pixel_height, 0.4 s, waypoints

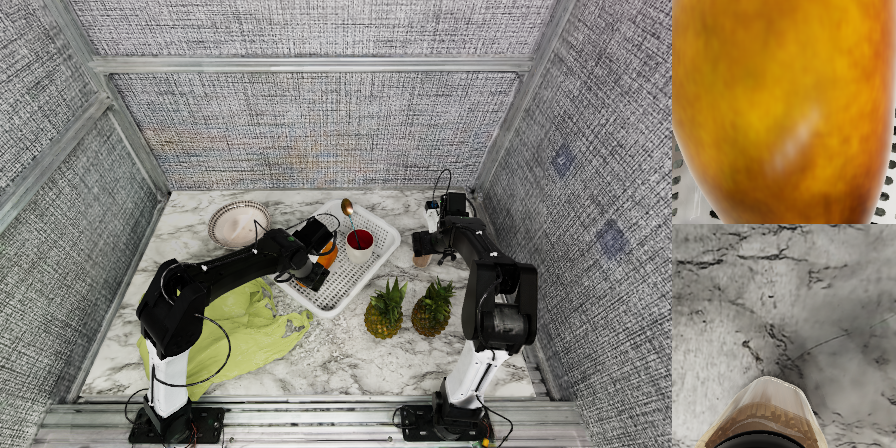R 272 780 563, -5 89 46, 99 -1 13, 85. L -91 787 478, 2 93 37, 85 18 -50, 88. Camera 868, 0 77 64, 100 0 0

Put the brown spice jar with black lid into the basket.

R426249070498499501499 L284258152502487498501
